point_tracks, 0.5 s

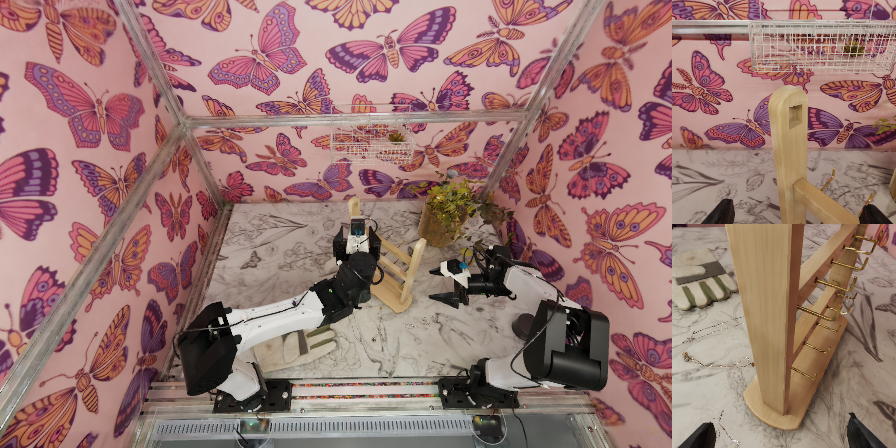R 289 178 819, -86 12 49, 21 -79 57, 75. L 54 19 735, 3 -74 67, 100 0 -5, 70. Camera 904, -2 -64 -77
0: (479.4, 284.1, 0.760)
1: (433.7, 299.8, 0.792)
2: (434.1, 270.2, 0.846)
10: (357.1, 269.7, 0.654)
11: (373.3, 231.2, 0.733)
12: (339.2, 231.2, 0.737)

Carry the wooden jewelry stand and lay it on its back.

0: (479.1, 284.1, 0.757)
1: (433.1, 299.7, 0.782)
2: (433.0, 270.6, 0.838)
10: (357.3, 269.5, 0.654)
11: (373.3, 231.2, 0.733)
12: (339.4, 231.1, 0.737)
